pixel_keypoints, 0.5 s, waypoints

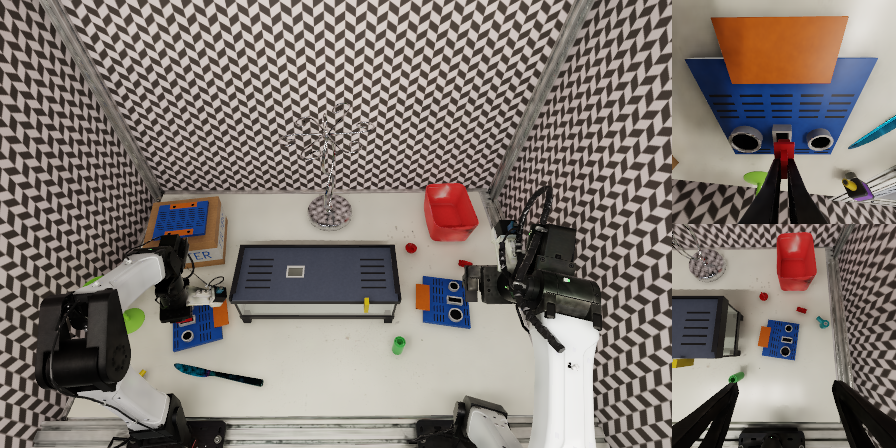R 309 112 706, 0 6 100, 100 -1 0, 96. L -390 232 893, -15 65 74, 28 75 -60, 5. Camera 889, -1 -63 -78

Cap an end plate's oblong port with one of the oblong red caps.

R684594501625584501682583500 L339600502346641503346631498
